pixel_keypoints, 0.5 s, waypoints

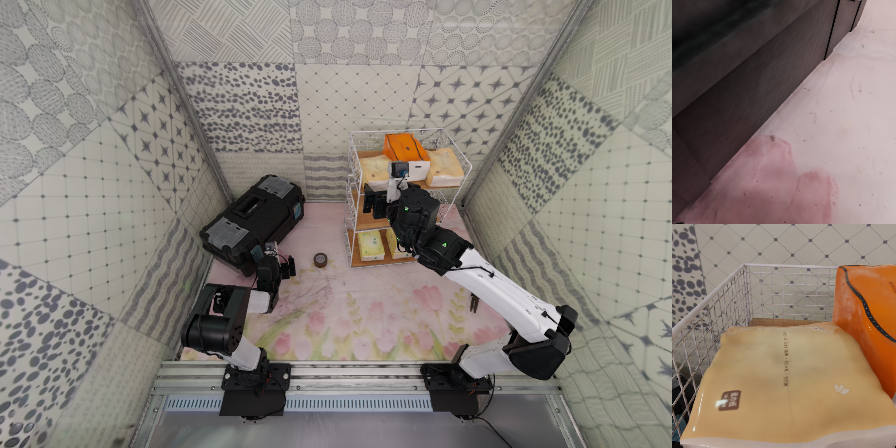R 127 -101 657, -18 -70 69, 98 -13 12, 92. L -224 139 955, -7 -38 92, 100 -9 4, 93. Camera 892, 1 -63 -77

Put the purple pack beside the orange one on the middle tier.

R566497484527454488570446488 L438580500457551500428555500
